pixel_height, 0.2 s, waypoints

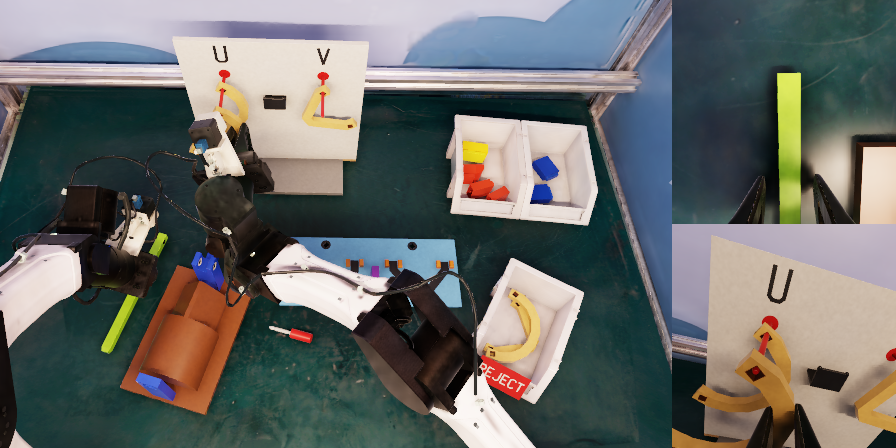R -123 667 515, 0 0 100, 97 -26 0, 13. L -290 842 364, 10 94 33, 96 0 -27, 35. Camera 859, 3 88 48, 100 -3 0

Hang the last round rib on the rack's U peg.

R240123194500501499487 L141272017500499501499
